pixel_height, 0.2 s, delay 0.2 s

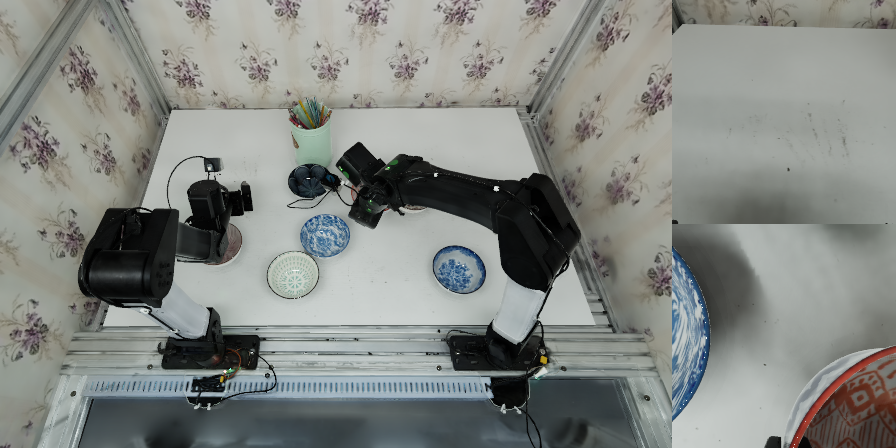R 58 730 488, -12 92 38, 46 -29 84, 5. L -286 737 565, -11 38 92, 99 5 10, 90. Camera 818, -1 85 52, 100 1 0

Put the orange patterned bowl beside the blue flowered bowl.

R372234091504502502495 L225186082
